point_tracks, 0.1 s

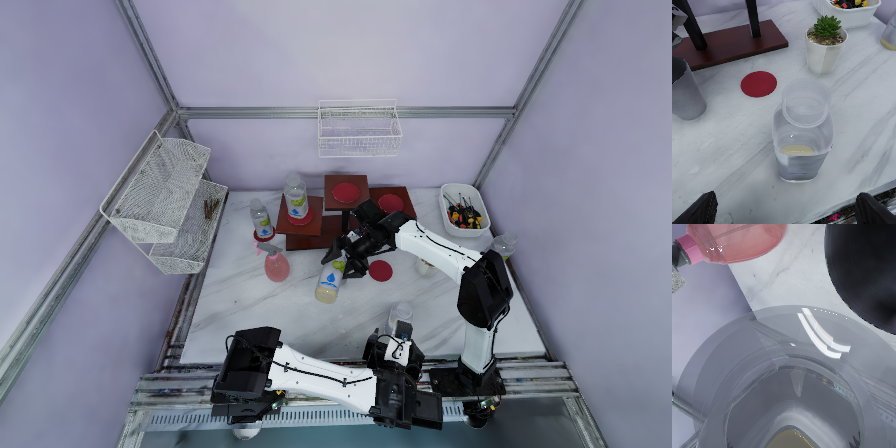R -7 128 791, -77 58 28, 64 66 38, 66. L 143 285 681, 24 -34 91, 95 25 -16, 83. Camera 883, 1 -62 -79
0: (366.7, 245.2, 0.757)
1: (323.6, 259.1, 0.774)
2: (342.9, 277.1, 0.808)
10: (390.8, 380.7, 0.572)
11: (414.6, 345.6, 0.672)
12: (373.5, 332.4, 0.689)

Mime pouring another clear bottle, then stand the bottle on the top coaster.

0: (365.9, 246.6, 0.766)
1: (328.3, 265.2, 0.792)
2: (338.6, 274.9, 0.808)
10: (397.5, 392.0, 0.574)
11: (421.3, 353.0, 0.671)
12: (379.5, 340.1, 0.689)
